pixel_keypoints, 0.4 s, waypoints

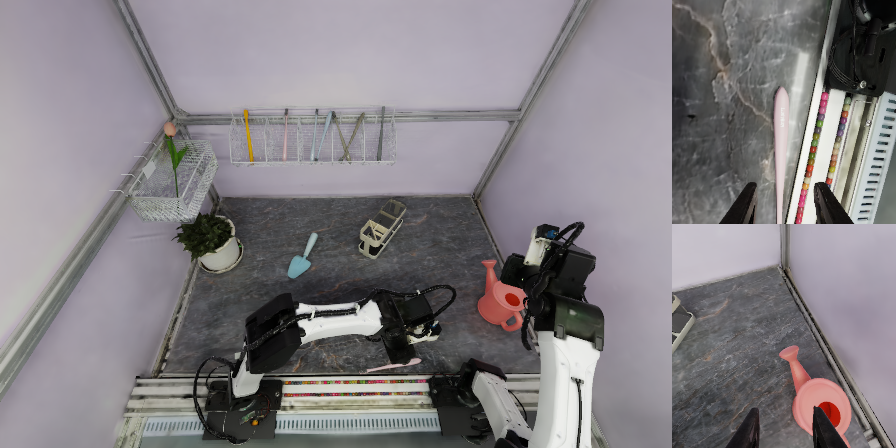R 445 94 672, 29 -22 93, 94 26 -23, 35. L 181 354 752, 32 72 62, 19 59 -78, 39. Camera 884, 0 -63 -78

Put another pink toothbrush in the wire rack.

R699588502666551503694563500 L555665501567717493558682503
